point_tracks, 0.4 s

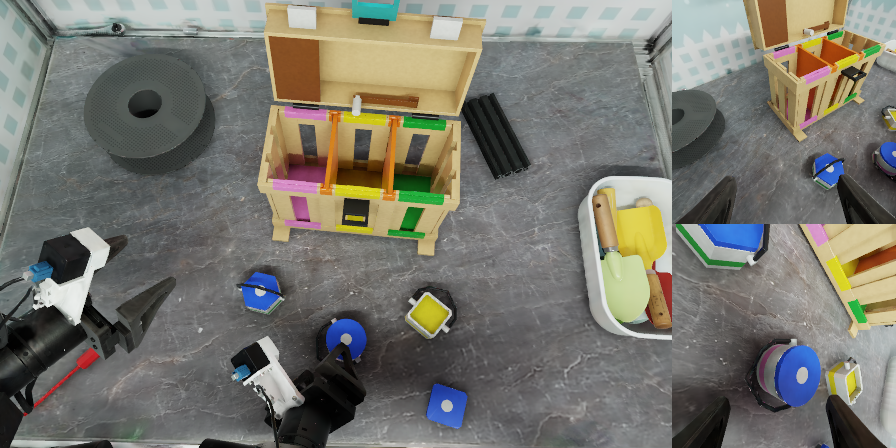R -16 194 638, 20 -45 87, 66 -60 -46, 72. L -224 50 539, 58 -54 62, 77 60 -20, 72. Camera 729, -1 -33 -94
0: (300.9, 442.4, 0.533)
1: (303.0, 382.3, 0.659)
2: (346.9, 350.8, 0.617)
10: (38.8, 339.6, 0.465)
11: (168.2, 292.7, 0.529)
12: (112.8, 243.1, 0.548)

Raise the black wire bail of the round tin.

0: (301.4, 429.5, 0.548)
1: (301.8, 373.1, 0.674)
2: (345.9, 341.7, 0.632)
10: (39.0, 340.1, 0.465)
11: (168.4, 293.3, 0.530)
12: (113.1, 243.9, 0.549)
